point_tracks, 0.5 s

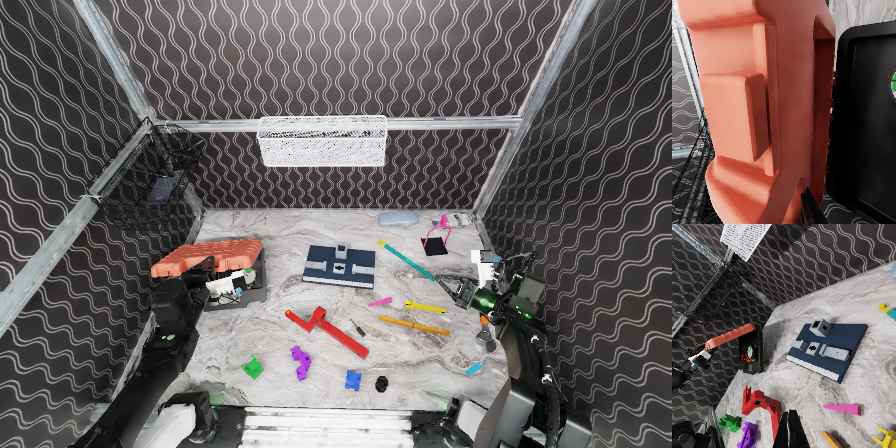R 268 141 731, -75 -36 56, 55 14 82, 0. L -339 110 779, 0 -60 80, 3 80 60, 27. Camera 870, -3 -66 -75
0: (490.0, 303.3, 0.664)
1: (439.9, 279.0, 0.723)
2: (441.9, 278.9, 0.739)
10: (194.1, 299.9, 0.683)
11: (214.1, 270.2, 0.794)
12: (209.1, 257.9, 0.765)

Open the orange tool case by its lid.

0: (490.0, 303.4, 0.664)
1: (439.9, 279.1, 0.723)
2: (441.8, 278.9, 0.739)
10: (196.9, 308.8, 0.688)
11: (218.7, 282.5, 0.803)
12: (214.7, 269.9, 0.781)
